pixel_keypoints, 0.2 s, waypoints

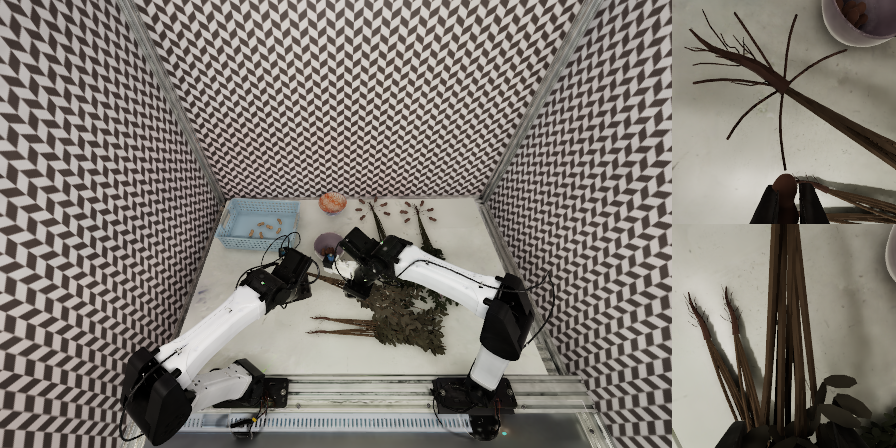R 46 184 802, -31 51 80, 35 -72 59, 50. L -112 189 808, 9 21 97, 97 -24 -3, 13. Camera 888, -2 -63 -78

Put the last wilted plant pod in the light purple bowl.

R532570500512606507519579499 L451599476467597478460600479
